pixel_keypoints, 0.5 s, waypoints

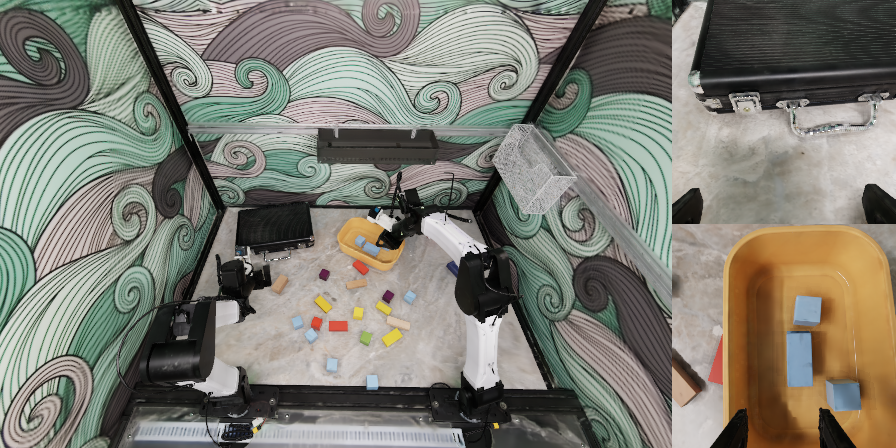R 160 55 958, -45 33 83, 54 -64 54, 41. L -282 155 937, -3 -29 96, 100 -8 0, 93. Camera 886, 0 -66 -76

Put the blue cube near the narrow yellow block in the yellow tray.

R591562404567596411580574418 L408594500
